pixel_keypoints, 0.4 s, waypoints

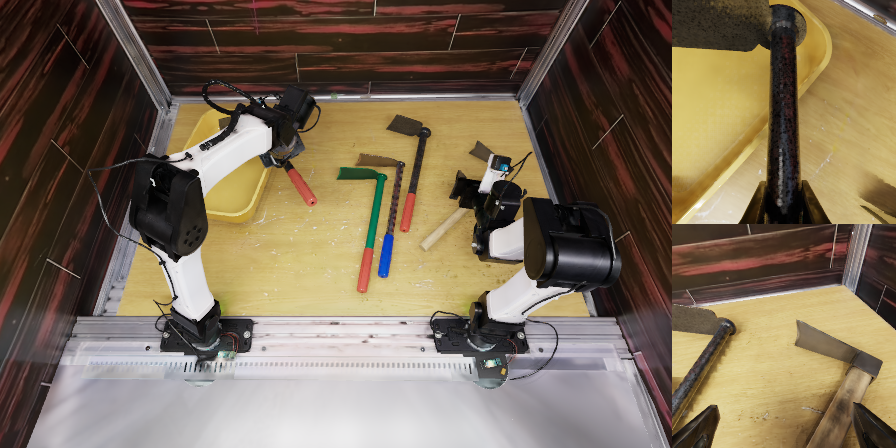R 358 -116 901, 10 -70 71, 99 15 0, 89. L -144 -178 887, -20 -5 98, 87 -46 16, 22. Camera 829, -2 -48 -88

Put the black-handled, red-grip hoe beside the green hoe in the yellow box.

L424340533424357525419363528
